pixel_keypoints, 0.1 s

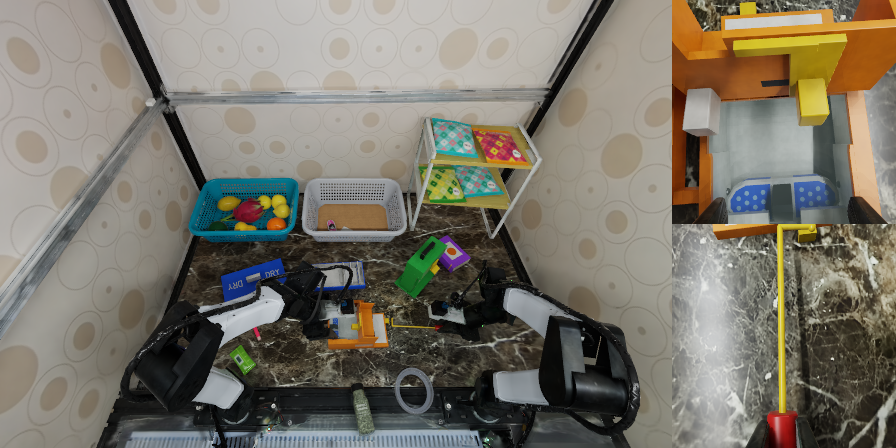R 297 290 841, -58 48 66, 7 -77 63, 16. L -7 278 828, 59 53 62, -3 77 -64, 65. Camera 875, 0 -64 -77

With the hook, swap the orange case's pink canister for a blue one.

R651633467614655487614644475 L470627500496676497497627505
